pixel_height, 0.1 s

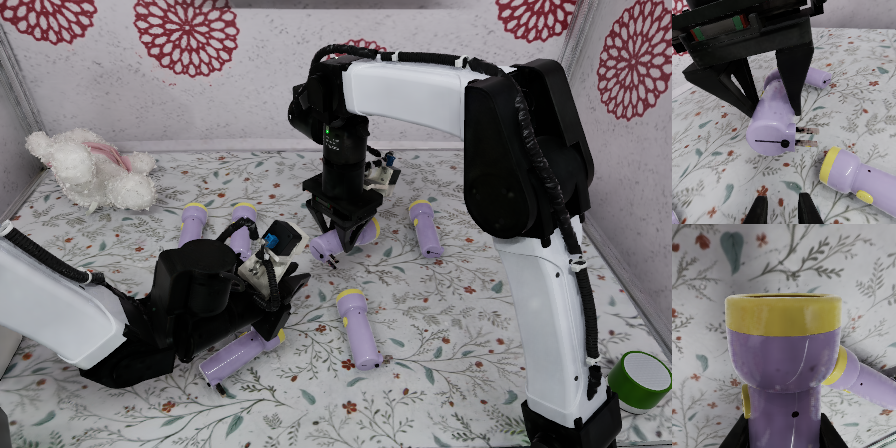R 12 460 512, -3 100 -4, 70 -1 -71, 36. L -48 463 436, 60 30 74, 70 24 -67, 21. Camera 574, 1 65 76, 100 -1 0

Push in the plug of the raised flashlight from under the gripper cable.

R339237115499500500464 L302270117502502496499
